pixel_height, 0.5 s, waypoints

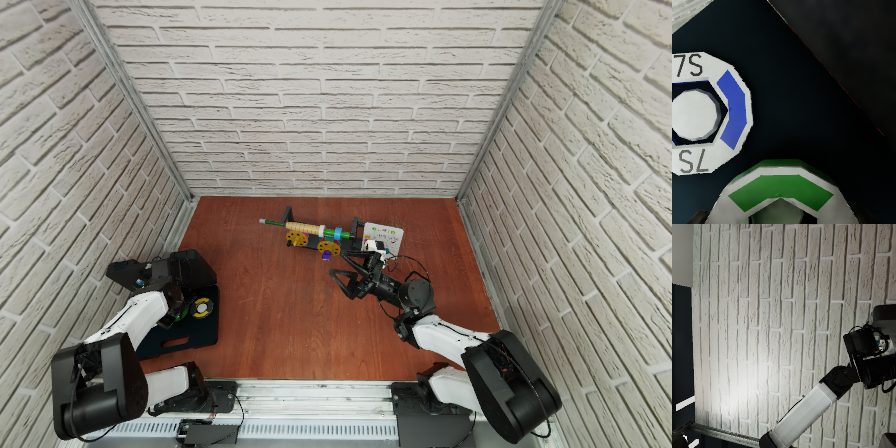R 10 586 349, -89 -29 35, -29 96 5, 92. L -484 822 337, -41 88 23, 46 -1 89, 66. Camera 881, 0 78 63, 100 0 0

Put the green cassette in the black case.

R340265295500500500501 L175309053499501501493
